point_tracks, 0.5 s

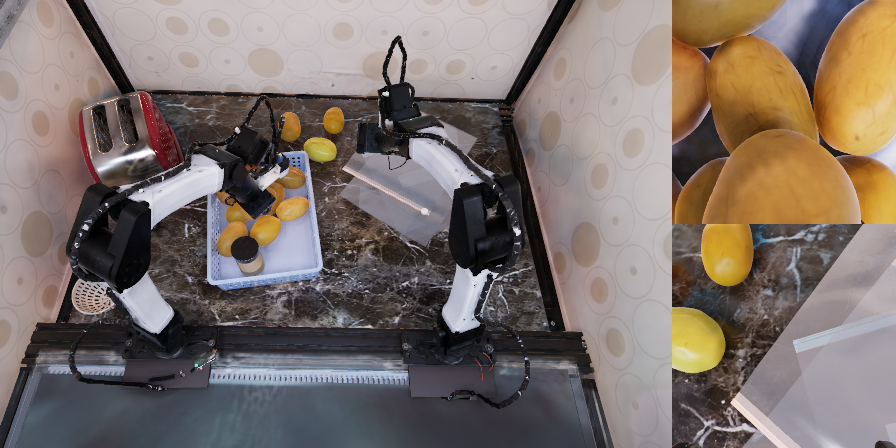R 99 -200 997, -21 -13 97, 98 3 21, 79. L -187 -51 987, 11 24 96, 69 68 -25, 53. Camera 940, 2 -46 -89
0: (393.4, 138.2, 0.880)
1: (356.8, 140.5, 0.986)
2: (395.7, 143.6, 1.007)
10: (242.1, 186.2, 0.871)
11: (268.4, 212.9, 0.978)
12: (248.6, 192.7, 0.996)

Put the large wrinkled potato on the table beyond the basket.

0: (412.8, 152.3, 0.836)
1: (372.2, 159.0, 0.944)
2: (414.2, 157.1, 0.963)
10: (235.9, 152.9, 0.835)
11: (259.4, 176.2, 0.948)
12: (248.8, 168.5, 0.955)
